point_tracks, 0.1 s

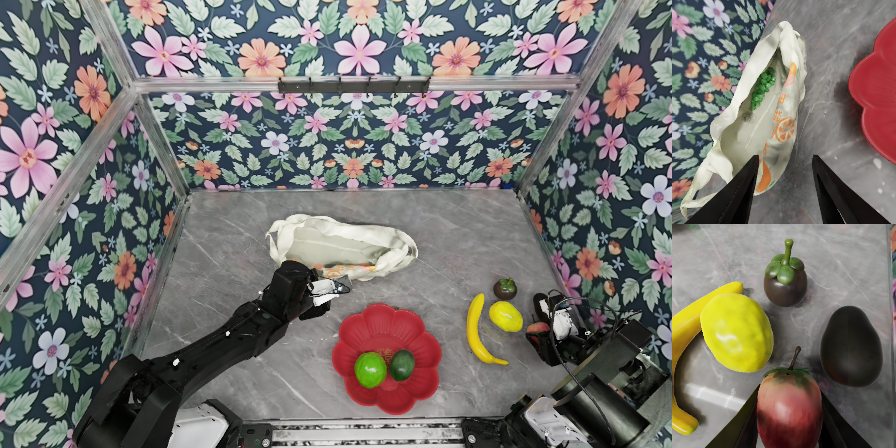R 501 271 868, -16 -2 99, 97 -20 15, 48. L -31 145 849, 46 -16 88, 35 94 -1, 55. Camera 882, 0 -63 -78
0: (580.5, 352.9, 0.750)
1: (527.0, 337.5, 0.863)
2: (551.3, 330.7, 0.874)
10: (295.3, 301.6, 0.744)
11: (328.5, 298.9, 0.848)
12: (317.6, 269.6, 0.849)

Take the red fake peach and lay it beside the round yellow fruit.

0: (577.9, 355.5, 0.755)
1: (525.5, 339.7, 0.868)
2: (547.4, 333.6, 0.879)
10: (295.3, 301.6, 0.744)
11: (328.5, 298.8, 0.848)
12: (317.7, 269.6, 0.849)
